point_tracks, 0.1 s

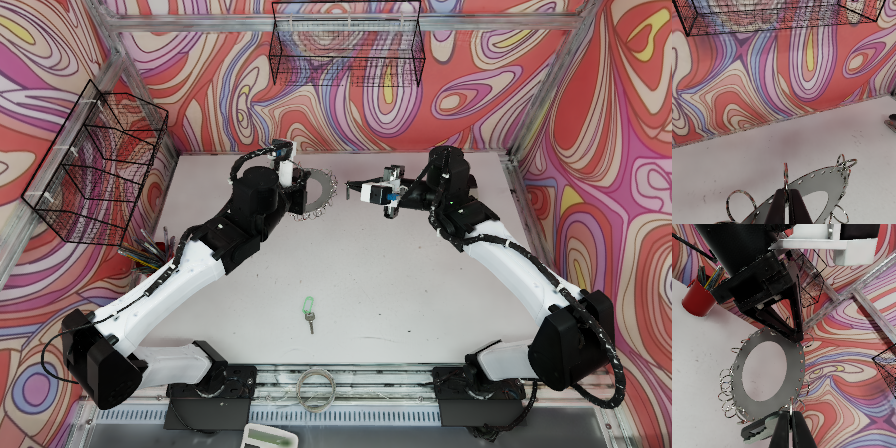R 40 -77 758, -94 -17 30, 11 -97 -19, 2. L -84 -106 793, 31 -60 74, 95 27 -18, 2. Camera 937, -2 -56 -83
0: (415.5, 194.2, 0.723)
1: (355.2, 191.1, 0.760)
2: (356.5, 180.4, 0.756)
10: (271.4, 205.8, 0.704)
11: (301.1, 174.8, 0.791)
12: (291.4, 172.3, 0.795)

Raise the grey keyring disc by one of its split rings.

0: (418.0, 191.2, 0.706)
1: (356.3, 185.6, 0.742)
2: (357.8, 175.6, 0.738)
10: (268.2, 201.3, 0.693)
11: (298.7, 167.4, 0.774)
12: (289.7, 165.2, 0.778)
